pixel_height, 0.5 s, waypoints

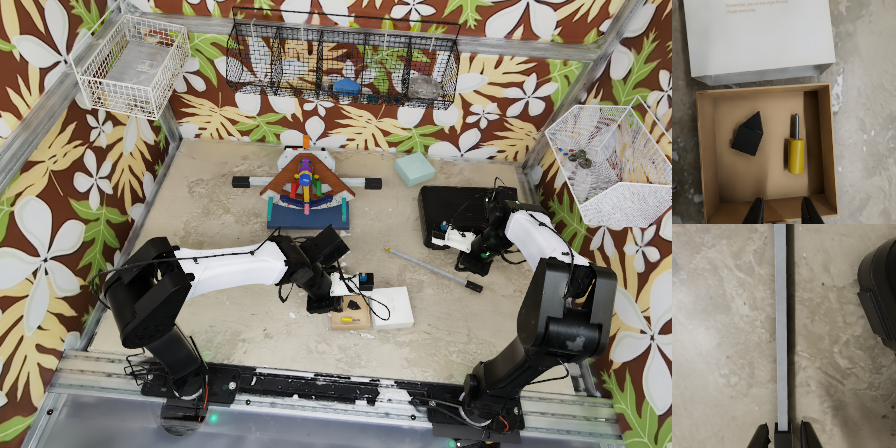R 328 802 441, -21 97 11, 46 -1 89, 19. L 28 811 339, 45 89 -6, -3 -5 -100, 23. Camera 876, 2 82 57, 100 -3 0

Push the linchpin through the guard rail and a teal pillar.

R461265074500500500501 L338308063496502502501
